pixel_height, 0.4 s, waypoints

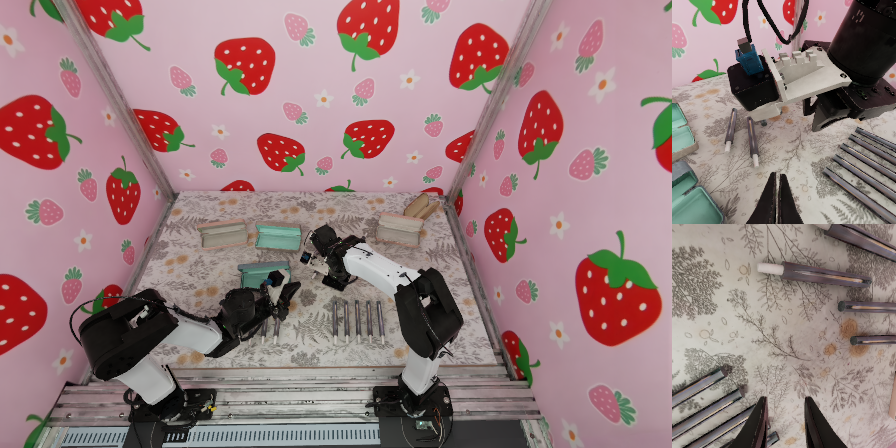R 31 806 469, 3 95 32, 37 -31 87, 28. L -93 775 419, 71 18 69, 70 -1 -72, 3. Camera 893, 2 76 65, 100 -3 0

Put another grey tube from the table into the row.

R339257092494441479501 L296286118500500500501
